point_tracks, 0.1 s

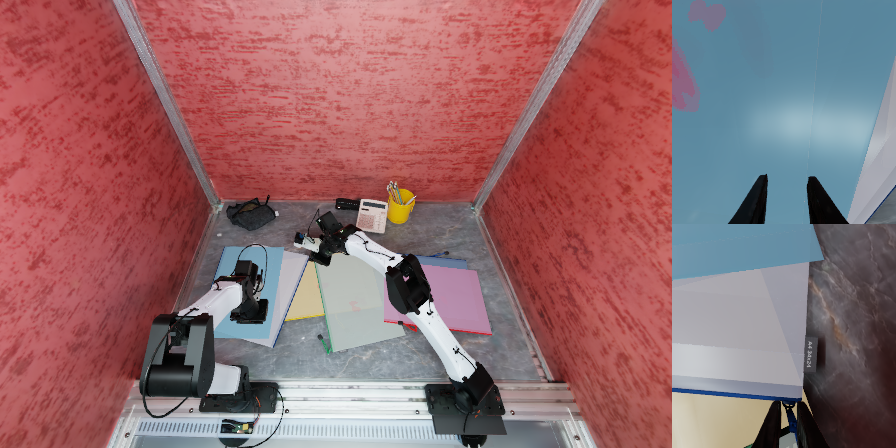R -89 125 1041, -57 40 72, 20 -78 59, 9. L -253 301 888, 1 59 80, 100 0 -2, 26. Camera 904, 1 -64 -77
0: (330.3, 246.6, 0.955)
1: (311.3, 260.9, 1.032)
2: (313.2, 254.3, 1.049)
10: (246.1, 305.3, 0.792)
11: (263.6, 319.0, 0.888)
12: (249.1, 318.8, 0.889)

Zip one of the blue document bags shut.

0: (329.6, 246.6, 0.953)
1: (309.6, 264.0, 1.022)
2: (313.2, 251.6, 1.054)
10: (246.6, 302.6, 0.791)
11: (263.0, 318.9, 0.883)
12: (248.5, 318.7, 0.883)
